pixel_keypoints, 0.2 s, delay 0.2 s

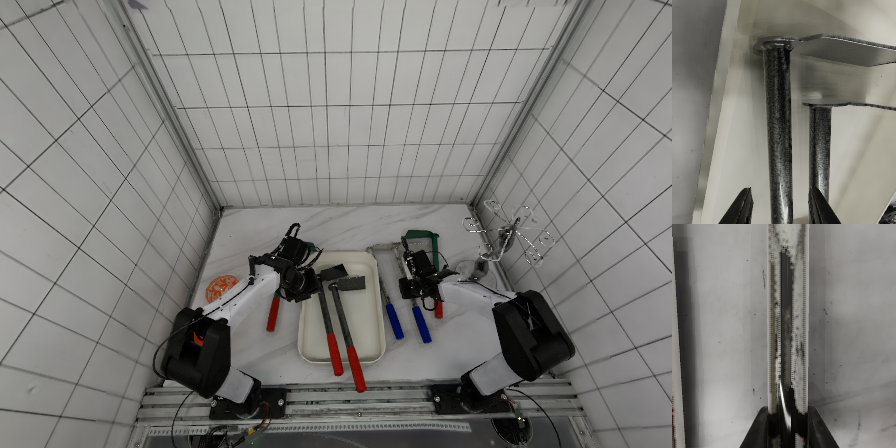R 249 219 939, -6 26 96, 99 -13 10, 21. L -71 214 857, 39 46 79, 86 -49 -14, 34. Camera 896, -1 -64 -77

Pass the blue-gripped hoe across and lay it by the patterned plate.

R597568373563563373568562380 L448560480488552449477571477
